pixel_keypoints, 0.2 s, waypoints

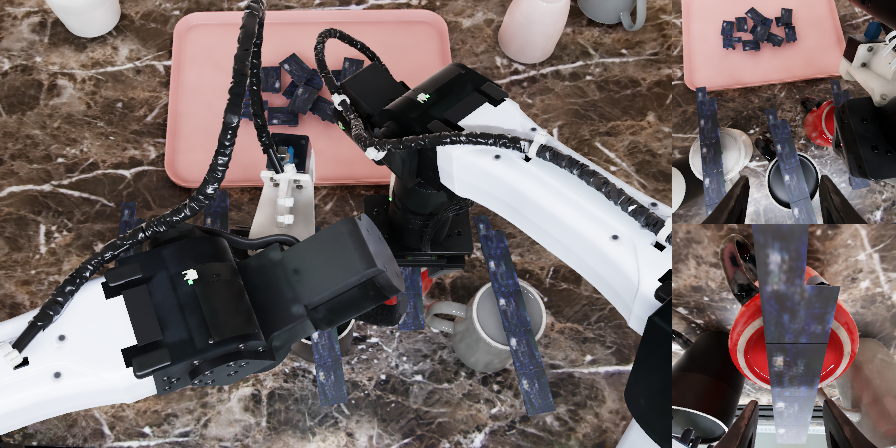R 75 45 716, -3 53 85, 100 1 3, 47. L -34 25 620, 11 -24 97, 99 9 -10, 49. Camera 787, 2 -38 -93

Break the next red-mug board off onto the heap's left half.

R585467507538561507605562506 L501743493545634494464634487
